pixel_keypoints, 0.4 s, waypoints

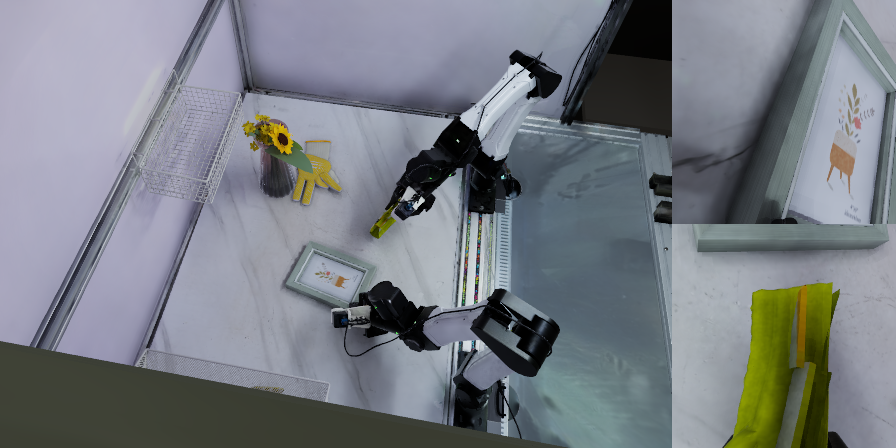R 151 -33 1414, -56 58 58, -74 -66 -6, 33. L 44 197 1341, -58 -8 81, -1 -99 -11, 0. Camera 1264, 0 -55 -84

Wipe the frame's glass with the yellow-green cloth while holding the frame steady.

R587432484558486479545466478 L552641502520621504520633503
